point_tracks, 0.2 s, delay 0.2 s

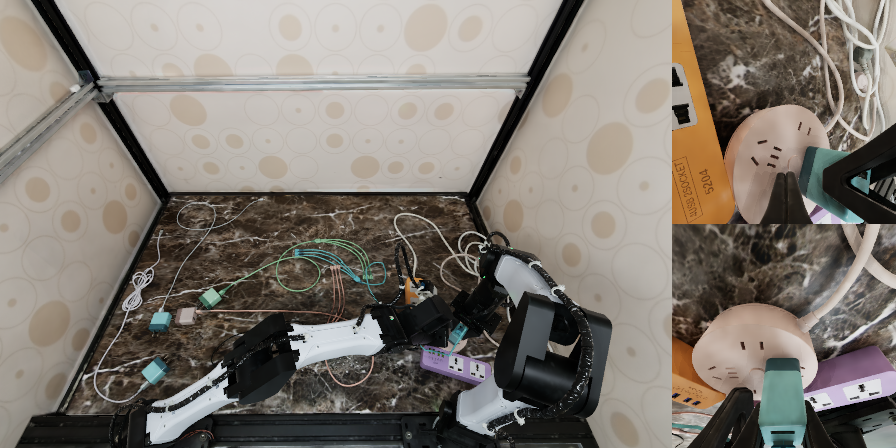R 304 262 732, -17 76 62, 71 53 -46, 26. L 262 267 755, 67 24 71, 74 -14 -65, 0. Camera 798, 0 -64 -77
0: (483.5, 301.4, 0.658)
1: (451.9, 324.5, 0.743)
2: (468.6, 337.5, 0.722)
10: (417.4, 330.5, 0.670)
11: (443.7, 330.2, 0.749)
12: (436.0, 329.4, 0.762)

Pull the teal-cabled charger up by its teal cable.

0: (482.2, 303.7, 0.664)
1: (455.7, 329.6, 0.744)
2: (462.9, 335.2, 0.735)
10: (413.3, 334.2, 0.684)
11: (439.8, 333.2, 0.762)
12: (432.4, 332.4, 0.776)
